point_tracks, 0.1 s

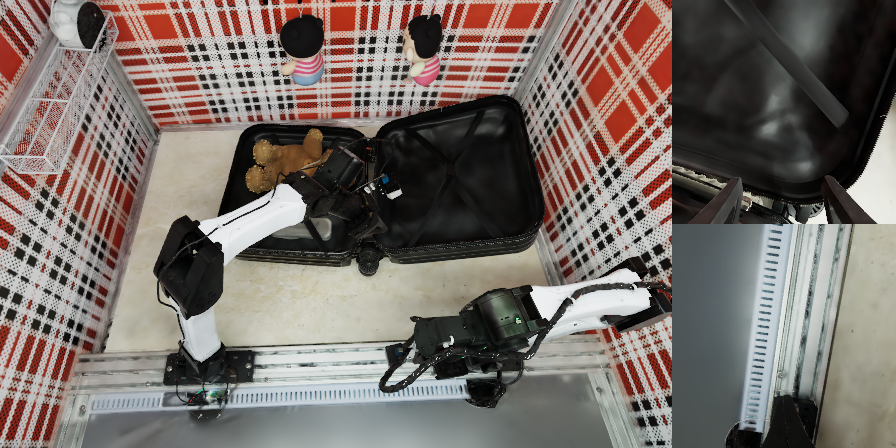R 165 269 754, -35 54 76, -20 -84 50, 0. L 97 -12 877, 70 26 67, 23 81 -55, 54. Camera 930, -1 -50 -86
0: (455.6, 341.7, 0.662)
1: (421.1, 365.3, 0.749)
2: (418.0, 355.0, 0.759)
10: (342.2, 203.4, 0.797)
11: (382.7, 231.9, 0.857)
12: (373.5, 206.3, 0.897)

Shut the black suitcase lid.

10: (343.0, 210.7, 0.774)
11: (387.0, 242.6, 0.820)
12: (383.6, 213.9, 0.858)
